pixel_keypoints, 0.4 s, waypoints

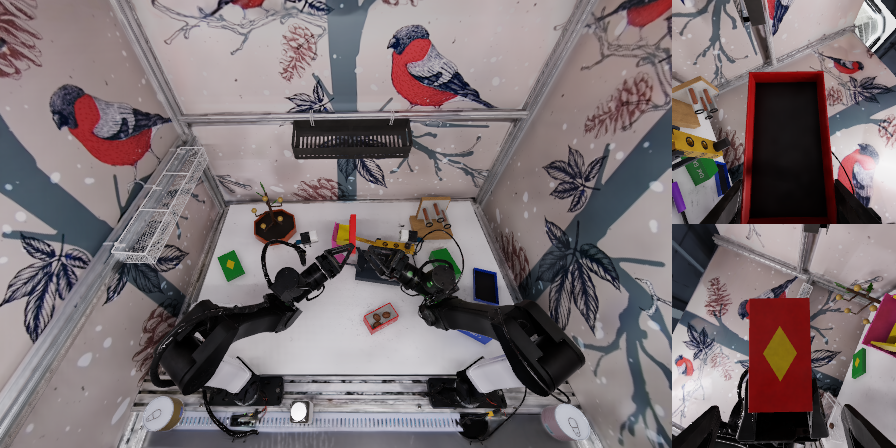R 94 78 739, -85 -51 12, -1 26 97, 82. L 35 70 740, 79 -60 16, 1 -24 -97, 58. Camera 899, -2 -64 -77

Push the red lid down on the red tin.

R556562508520521503517532513 L478579500514536507512541494
